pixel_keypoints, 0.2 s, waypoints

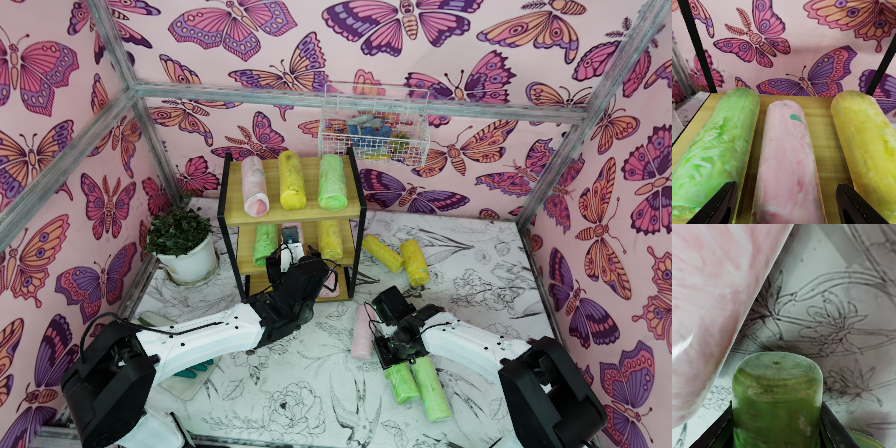R 133 312 868, -9 51 85, 94 -23 24, 51. L -96 64 818, -14 -53 84, 99 -11 10, 65. Camera 882, 3 -67 -75

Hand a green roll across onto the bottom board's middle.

R565679509546701510562692503 L461626461484567470437571468
